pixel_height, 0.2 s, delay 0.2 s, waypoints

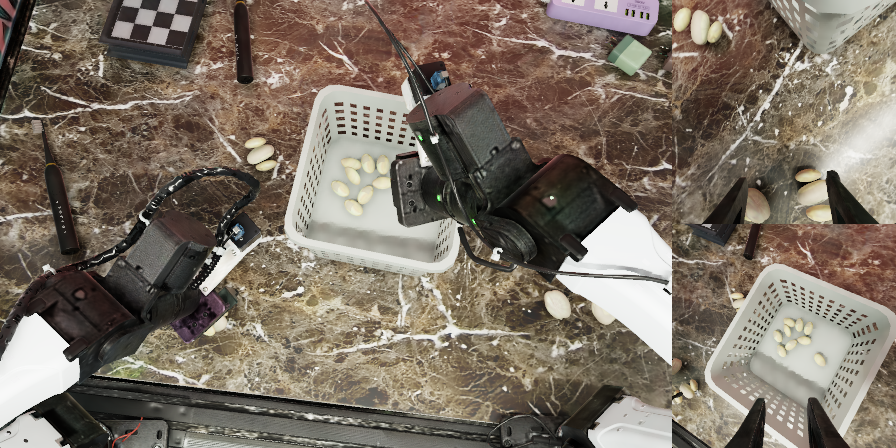R 77 668 290, -31 81 49, 94 18 30, 29. L -157 794 205, 25 89 39, 66 15 -74, 54. Camera 883, -1 94 33, 100 1 0

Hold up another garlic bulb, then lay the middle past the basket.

R410173215501499500501 L164292084497507501501
